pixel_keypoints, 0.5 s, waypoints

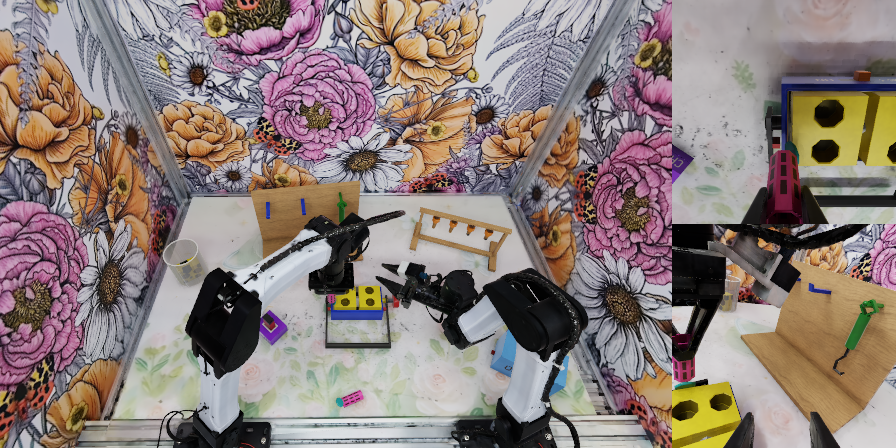R 119 123 874, -88 -37 32, 47 -81 36, 33. L -11 165 860, 0 57 82, 100 0 1, 19. Camera 880, 0 -65 -76

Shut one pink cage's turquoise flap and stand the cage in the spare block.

R593604500542589498553558501 L500571506505605505495605505
